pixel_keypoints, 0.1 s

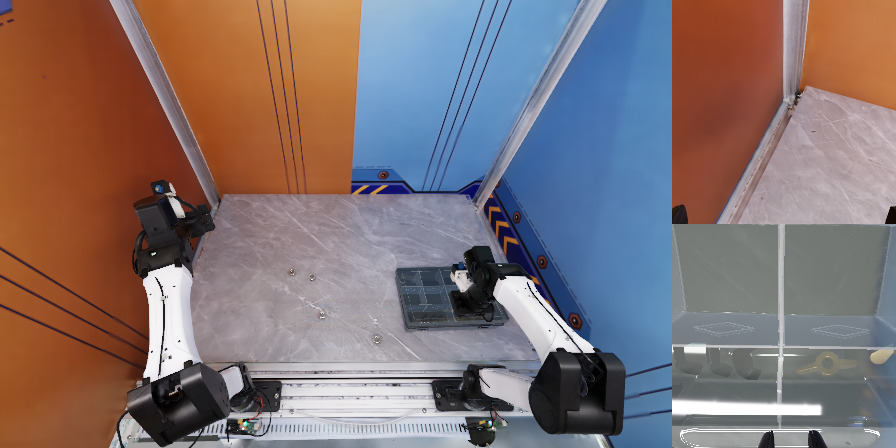R 365 257 806, 1 58 81, 100 -5 3, 19. L -400 -20 721, -35 -36 87, 92 -29 25, 95. Camera 875, 0 -65 -76

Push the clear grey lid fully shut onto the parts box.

R639609507615632505631631506 L341515499371479500325498500
